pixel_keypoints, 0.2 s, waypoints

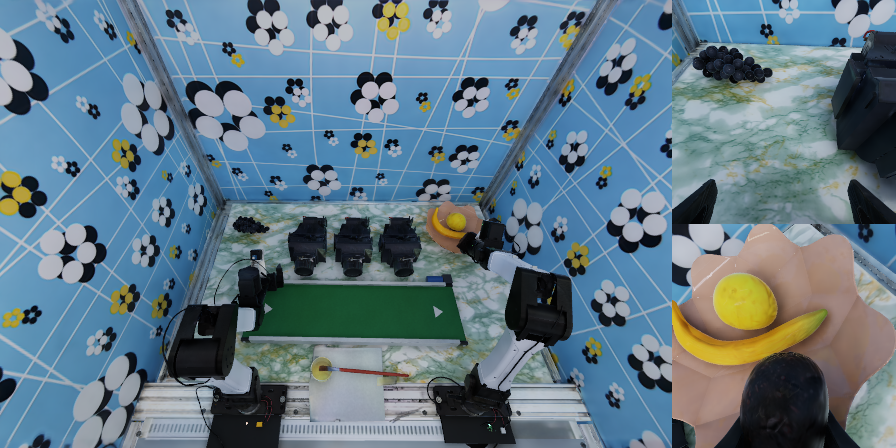R 479 72 1023, 13 -11 98, 82 57 -5, 41. L -243 150 967, -2 -43 90, 100 -4 1, 93. Camera 923, 0 -62 -78

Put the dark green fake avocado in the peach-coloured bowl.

R641535522618515519639535520 L422598500
